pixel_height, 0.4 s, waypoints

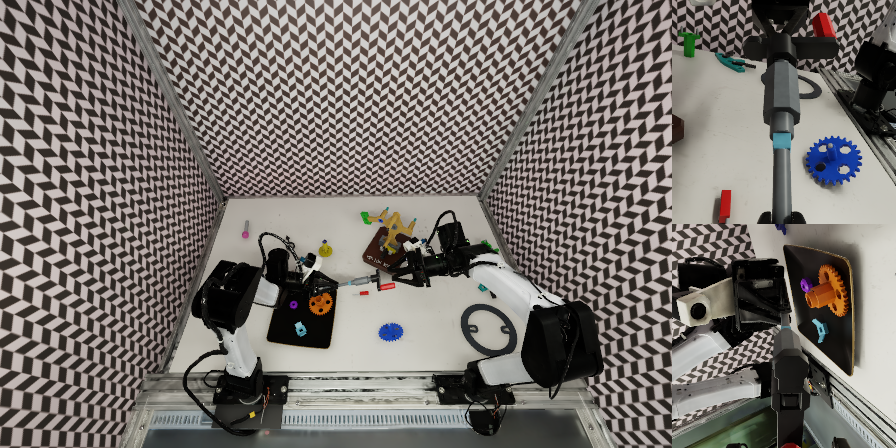R 153 696 379, -92 39 0, 38 90 -21, 37. L -20 765 377, 99 5 -10, -9 -23 -97, 9. Camera 881, -1 78 63, 100 2 0

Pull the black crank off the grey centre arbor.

R385275174499500501501 L334285116500500500491
